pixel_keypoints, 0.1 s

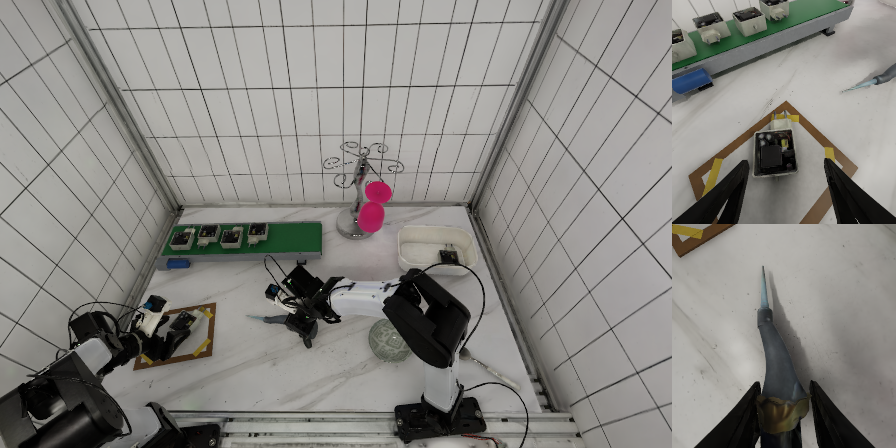R -113 262 865, -44 46 77, 38 -68 63, 50. L -429 274 834, 41 -7 91, 86 36 -35, 78. Camera 860, -2 -67 -74

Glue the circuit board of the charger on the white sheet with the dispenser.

R476625514451650515458626501 L302655512355656518328633513
